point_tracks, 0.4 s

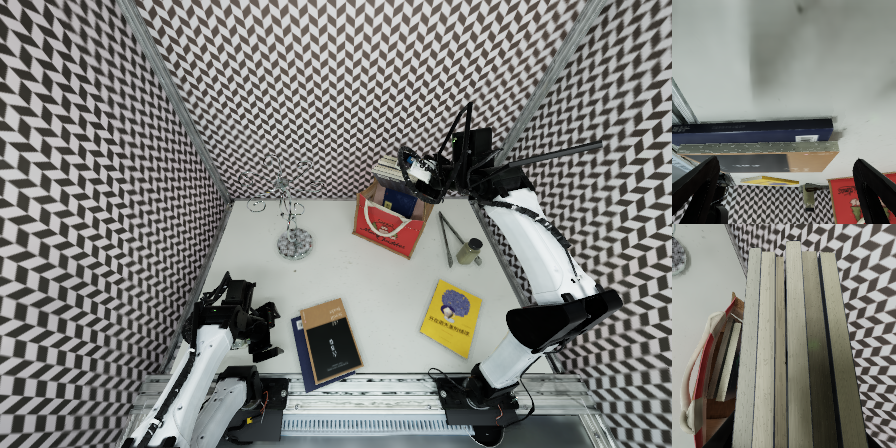R 216 -132 653, -39 -21 90, 36 -93 -6, 50. L -168 318 681, 41 48 78, -24 -77 60, 93. Camera 796, -1 -63 -78
0: (448.8, 178.1, 0.545)
1: (408.7, 188.5, 0.655)
2: (418.3, 164.7, 0.651)
10: (249.4, 327.8, 0.588)
11: (276.5, 314.1, 0.715)
12: (279.9, 354.8, 0.647)

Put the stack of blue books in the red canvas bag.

0: (441.4, 195.1, 0.621)
1: (405.0, 198.6, 0.722)
2: (408.8, 190.0, 0.726)
10: (249.4, 327.7, 0.588)
11: (276.5, 314.0, 0.715)
12: (279.9, 354.8, 0.647)
